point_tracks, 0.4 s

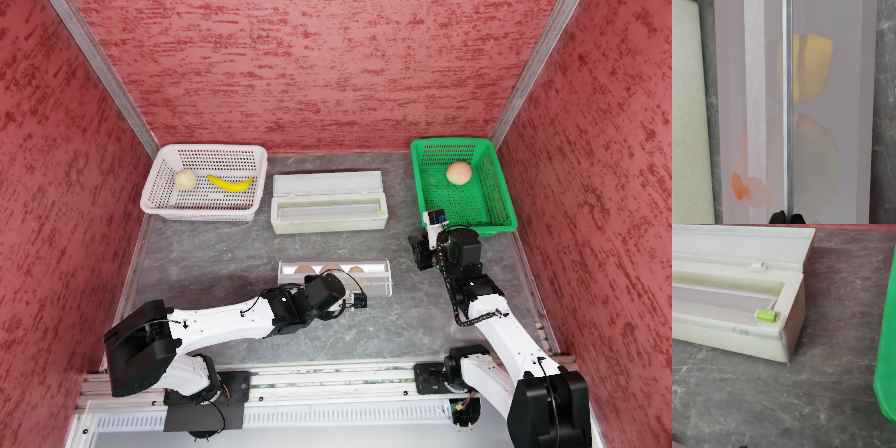R 215 38 914, -34 -42 84, 94 -25 25, 32. L -15 159 898, 32 -15 94, 1 99 16, 1. Camera 948, 0 -52 -85
0: (446.3, 261.7, 0.813)
1: (409.7, 241.0, 0.907)
2: (427.2, 235.9, 0.921)
10: (312.4, 303.0, 0.786)
11: (330.3, 290.0, 0.899)
12: (330.2, 282.2, 0.896)

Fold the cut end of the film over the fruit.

0: (446.3, 261.6, 0.813)
1: (409.8, 241.0, 0.907)
2: (427.1, 235.9, 0.921)
10: (311.9, 308.8, 0.791)
11: (329.6, 291.1, 0.904)
12: (329.4, 283.9, 0.899)
